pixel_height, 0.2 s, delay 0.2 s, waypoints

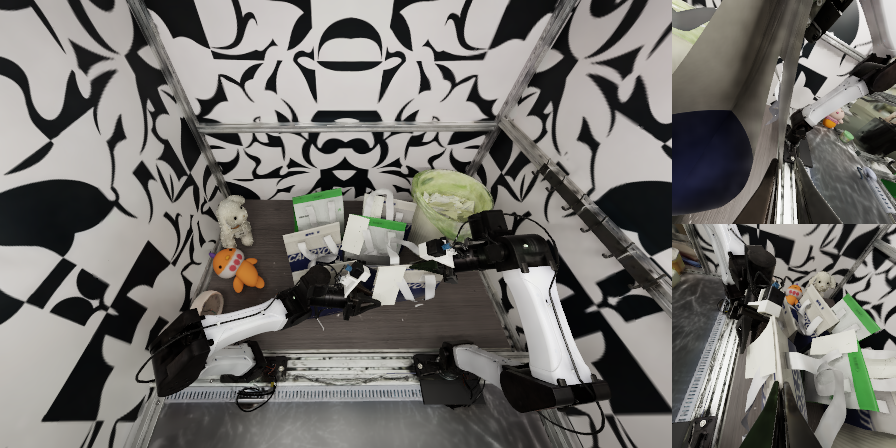R 210 539 302, -82 55 16, 3 -23 97, 5. L 118 650 249, 99 15 -4, 3 -42 -91, 19. Camera 893, 1 78 63, 100 -1 0

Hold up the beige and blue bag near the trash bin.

R415265353500499500495 L377290281500500501493
